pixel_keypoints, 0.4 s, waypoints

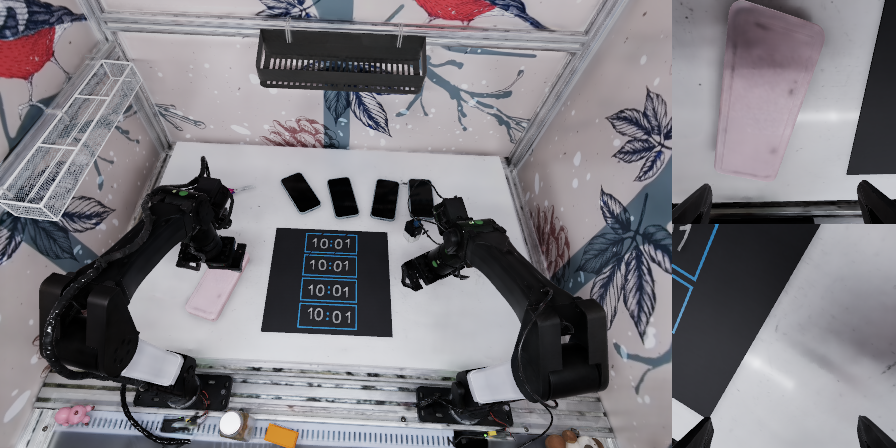R 203 122 858, -25 42 87, 86 -32 40, 92. L -272 100 829, -2 55 83, 100 5 0, 93. Camera 872, 2 -55 -83

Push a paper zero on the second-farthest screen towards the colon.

R615544474572580492619573461 L369525500409566500358563500
